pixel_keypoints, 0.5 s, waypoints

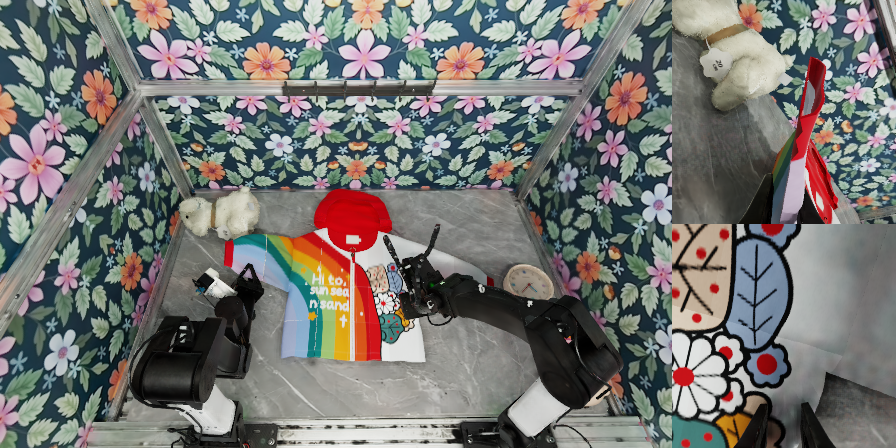R 203 218 939, -9 31 95, 97 -20 15, 25. L -226 118 901, -3 -72 69, 55 -59 -59, 14. Camera 902, 0 -61 -79

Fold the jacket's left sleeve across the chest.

R589614500570622502578619498 L420629490430565500422570487
